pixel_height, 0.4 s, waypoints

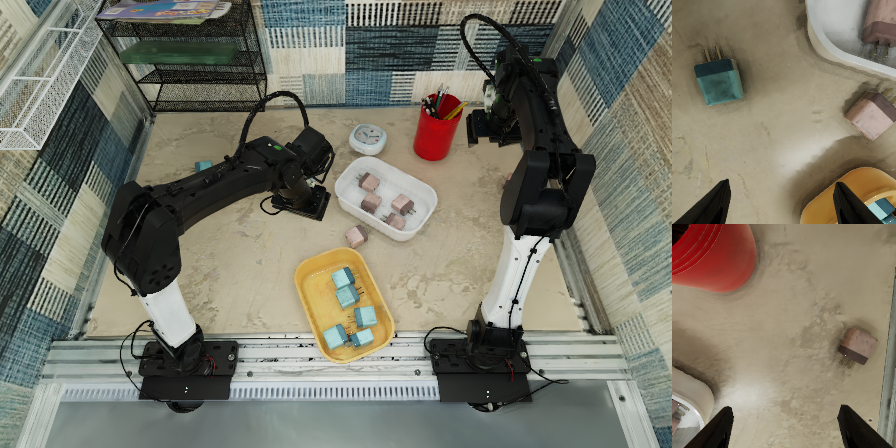R 338 690 634, 5 97 24, 100 -4 -3, 67. L -80 737 483, 12 96 24, 94 -3 -35, 67. Camera 860, -2 86 52, 100 2 0

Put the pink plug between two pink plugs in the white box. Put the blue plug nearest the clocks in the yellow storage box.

R529155117507549504501 L292189079500473505501
